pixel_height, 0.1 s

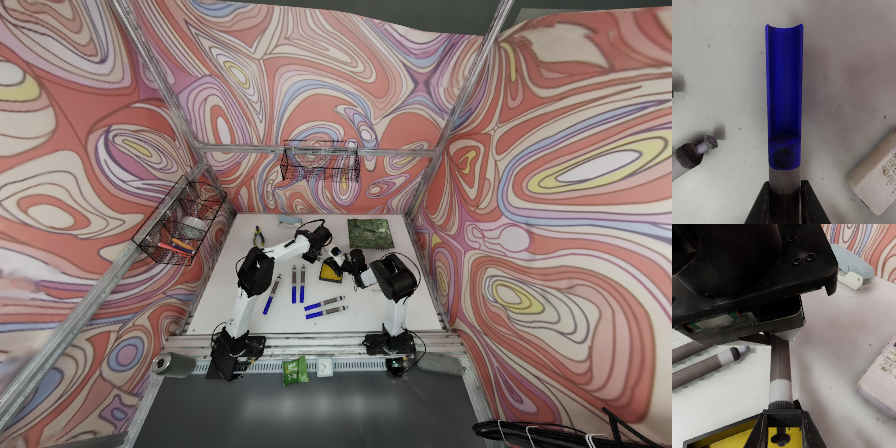R -17 851 489, -83 33 44, 47 3 88, 24. L -104 862 528, -14 93 33, 44 -24 87, 18. Camera 921, 2 75 66, 100 -3 0

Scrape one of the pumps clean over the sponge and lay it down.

R328261071501500501476 L312255059500500500482
